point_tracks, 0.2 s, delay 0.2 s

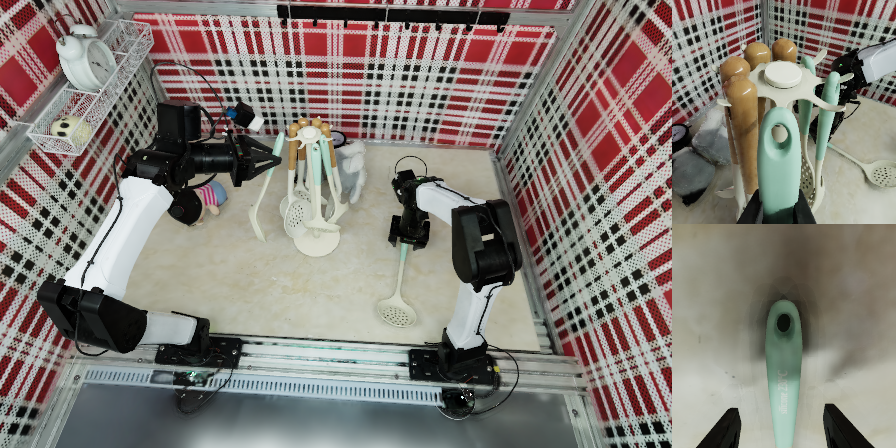R 197 59 990, 1 56 83, 97 18 -13, 49. L -129 -137 716, 87 -11 48, 38 75 -54, 19. Camera 885, 1 -56 -83
0: (412.2, 220.8, 0.891)
1: (392.9, 242.4, 0.995)
2: (417.1, 247.0, 0.986)
10: (212.9, 158.4, 0.659)
11: (276.2, 163.7, 0.705)
12: (270.8, 151.6, 0.726)

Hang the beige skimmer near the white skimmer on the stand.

0: (411.2, 223.0, 0.908)
1: (392.3, 243.2, 1.013)
2: (415.9, 247.8, 1.004)
10: (216.3, 157.2, 0.662)
11: (278.0, 160.5, 0.713)
12: (275.4, 154.2, 0.724)
